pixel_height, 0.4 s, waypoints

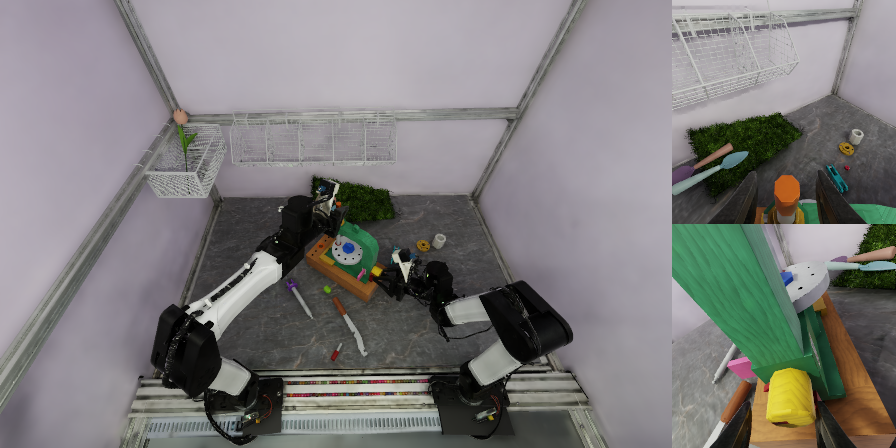R 137 782 420, -85 24 46, 52 39 76, 42. L 5 569 523, 56 24 79, 82 -1 -57, 39. Camera 888, 0 78 63, 100 0 0

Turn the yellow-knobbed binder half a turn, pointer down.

R380273110469500525501 L339207319500500500501
